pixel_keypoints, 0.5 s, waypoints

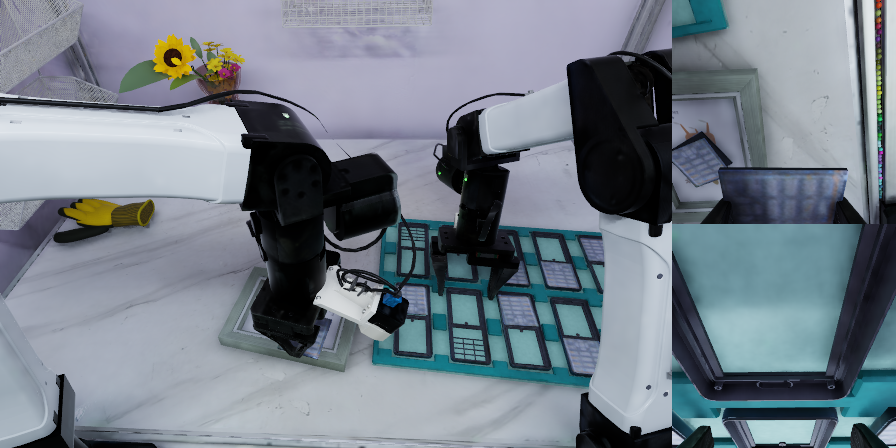R 204 102 663, -3 92 40, 99 8 -12, 69. L -39 124 502, 1 74 68, -29 65 -70, 51. Camera 558, -2 -73 -68

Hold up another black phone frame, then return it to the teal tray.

R642498503598598502659608501 L460553500458691503477623497
